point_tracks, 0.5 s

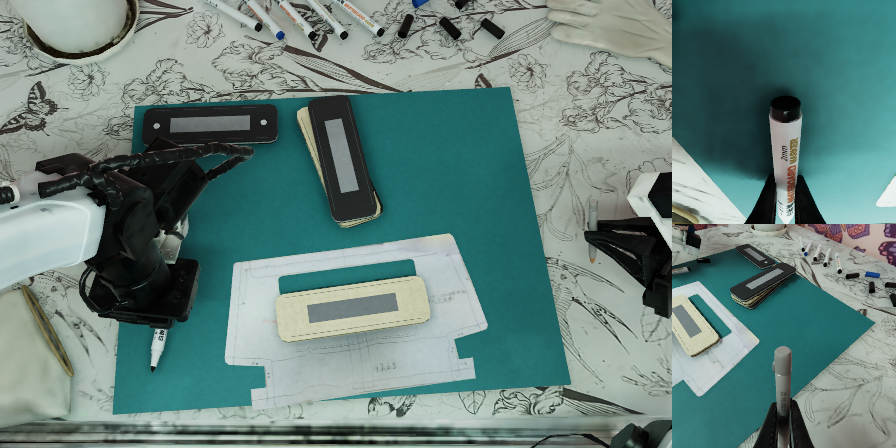R 276 11 652, -72 -29 63, 58 -75 31, 8. L -197 106 709, -1 52 86, 99 10 -5, 12. Camera 712, 0 -39 -92
0: (728.2, 274.1, 0.577)
1: (594.3, 244.7, 0.648)
2: (606.1, 224.8, 0.657)
10: (134.6, 268.8, 0.607)
11: (176.4, 318.3, 0.709)
12: (148.7, 315.3, 0.710)

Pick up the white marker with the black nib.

0: (728.3, 273.9, 0.577)
1: (596.0, 241.8, 0.649)
2: (604.6, 227.3, 0.656)
10: (129.0, 259.8, 0.575)
11: (175.4, 299.2, 0.684)
12: (157.6, 297.6, 0.686)
